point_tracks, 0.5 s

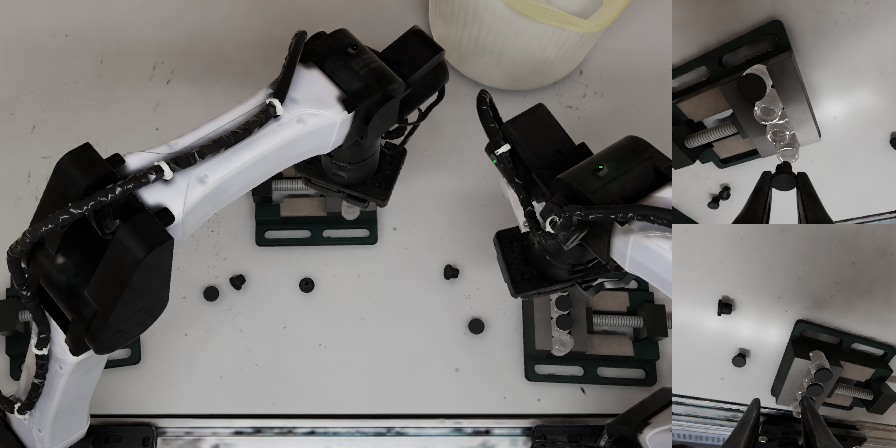R 208 54 798, 2 32 95, 97 -23 6, 28. L 14 -36 848, 1 33 95, 93 35 -12, 17. Camera 878, -1 -33 -94
0: (565.3, 240.8, 0.684)
1: (512.9, 280.8, 0.796)
2: (556.8, 269.8, 0.799)
10: (350.2, 145.6, 0.735)
11: (364.4, 196.9, 0.846)
12: (333.5, 185.6, 0.851)

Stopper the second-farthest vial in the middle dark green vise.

0: (565.4, 239.9, 0.684)
1: (512.5, 279.7, 0.797)
2: (556.6, 268.6, 0.800)
10: (354.1, 116.3, 0.744)
11: (360.5, 169.2, 0.856)
12: (343.8, 163.3, 0.858)
